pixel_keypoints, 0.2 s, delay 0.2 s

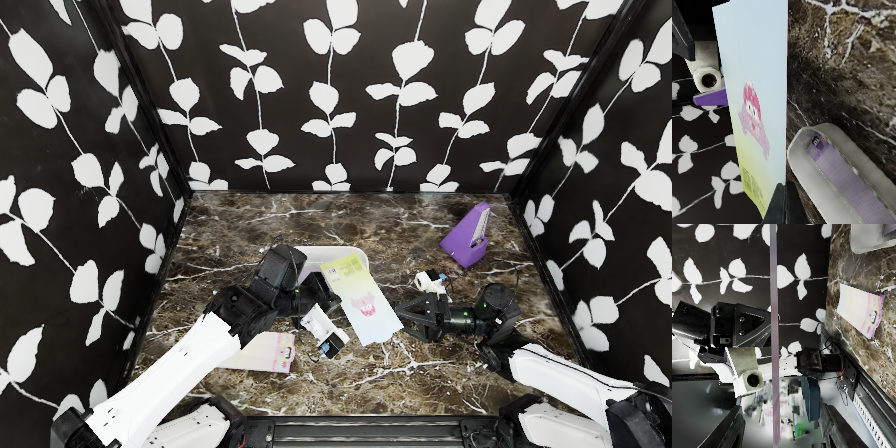R 133 191 714, -100 -5 4, 0 67 74, 52. L -1 159 719, 68 15 72, -58 71 40, 2. Camera 878, 2 -64 -77

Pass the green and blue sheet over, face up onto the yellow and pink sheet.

R613636500557618506554639499 L455614500498617498502611502
